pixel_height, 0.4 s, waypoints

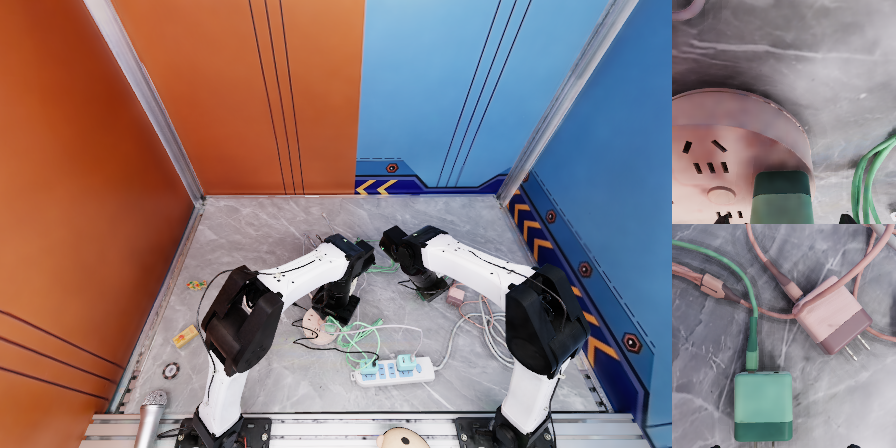R 255 703 384, 46 87 20, 42 -2 -91, 54. L -10 731 297, -9 98 -19, 89 -1 -45, 50. Camera 793, 0 76 65, 100 0 0

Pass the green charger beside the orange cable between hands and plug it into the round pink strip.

R431285090500499501499 L333315090499500501505
